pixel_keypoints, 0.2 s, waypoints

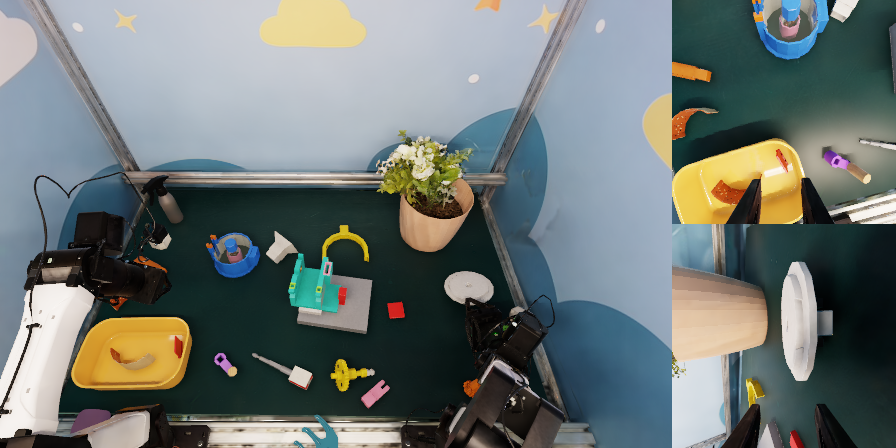R 335 212 891, -8 -39 92, 18 90 40, 42. L -373 129 754, 10 26 96, 96 21 -16, 30. Camera 898, 0 -63 -77

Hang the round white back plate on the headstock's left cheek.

R661677501641605490640636500 L286582500336596499313586501
